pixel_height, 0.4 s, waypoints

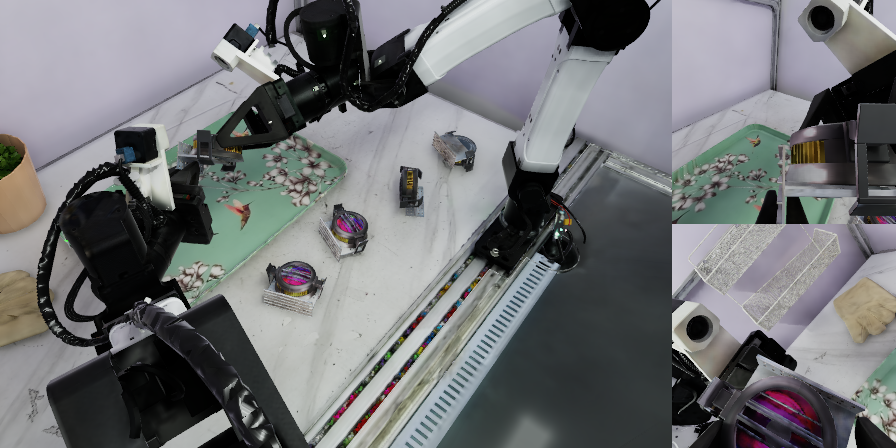R -135 400 494, -82 13 -55, -34 67 66, 71. L -178 423 462, 16 3 99, 99 -6 -15, 2. Camera 648, 1 75 66, 100 -1 0

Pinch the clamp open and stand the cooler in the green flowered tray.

R226141245500500499459 L189171225500499499498
